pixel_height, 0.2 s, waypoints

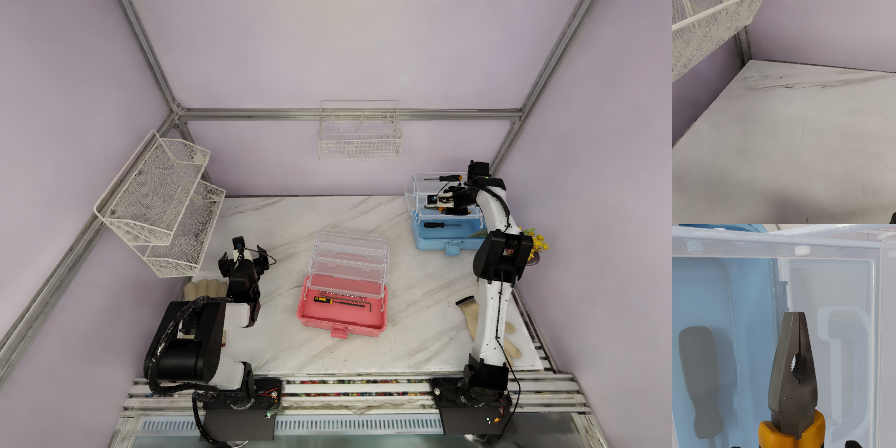R 412 769 707, -23 85 48, -1 -49 87, 47. L -296 747 483, -36 25 90, 93 11 34, 92. Camera 877, 0 78 63, 100 -1 0

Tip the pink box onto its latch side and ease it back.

R450192183506500499501 L243252130
